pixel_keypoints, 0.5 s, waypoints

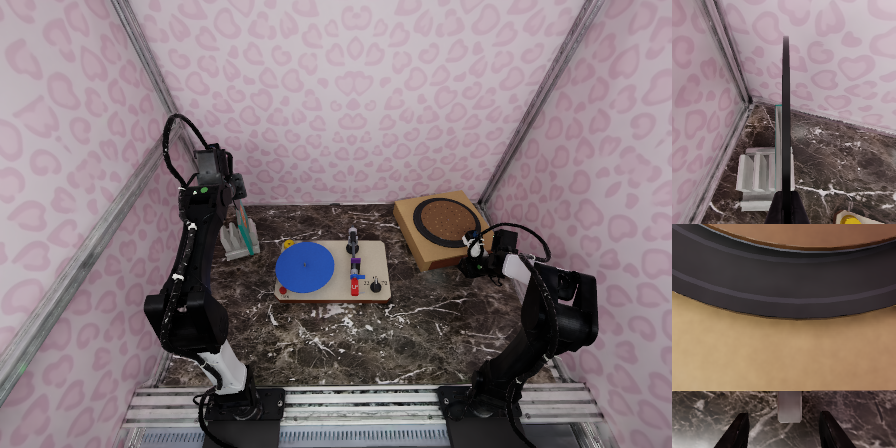R 453 145 973, -11 15 98, 98 -18 14, 42. L -311 -110 812, -23 -23 94, 96 -22 18, 4. Camera 888, -1 -65 -76

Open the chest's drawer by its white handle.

R648561522620563521633559519 L387451500396442499391445501
